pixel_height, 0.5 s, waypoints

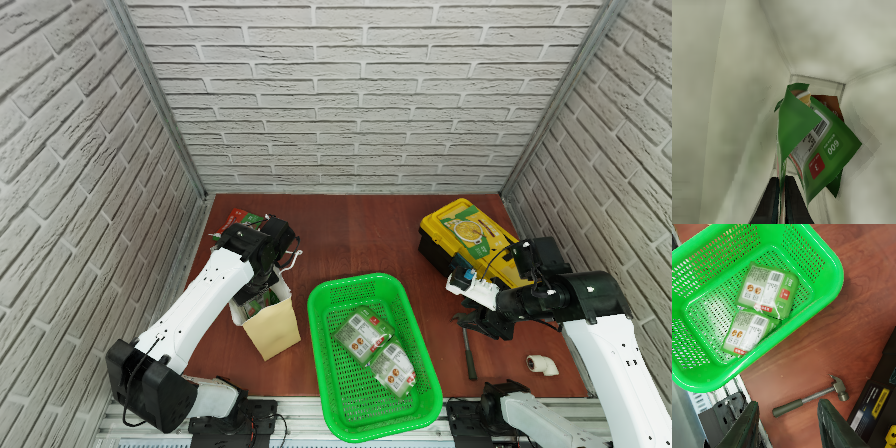R 270 632 274, -48 85 23, 43 0 90, 40. L -210 678 348, -35 92 17, 73 15 67, 3. Camera 883, 0 78 63, 100 0 0

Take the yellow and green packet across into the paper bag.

R466313251500500500499 L247292205500500500521
